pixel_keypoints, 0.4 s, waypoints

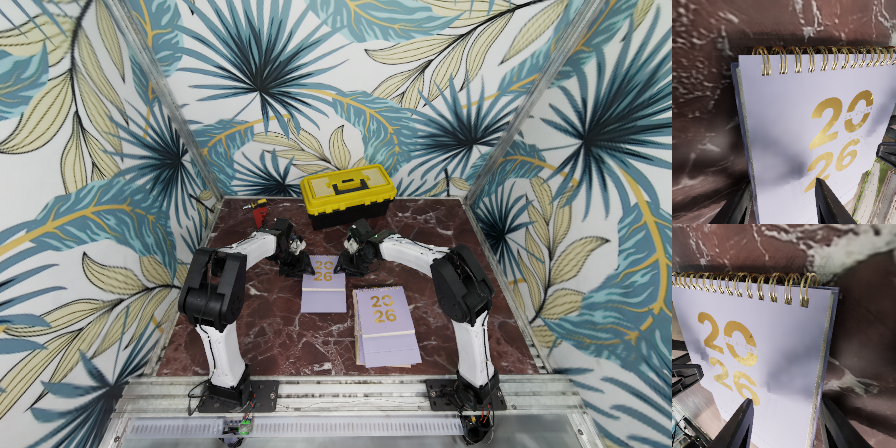R 20 173 847, -55 53 65, 84 34 44, 49. L -103 176 844, 49 55 68, 87 -31 -38, 47. Camera 797, 1 -62 -78

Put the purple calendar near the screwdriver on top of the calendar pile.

R525535437493555435511564447 L451534427486553421468562438
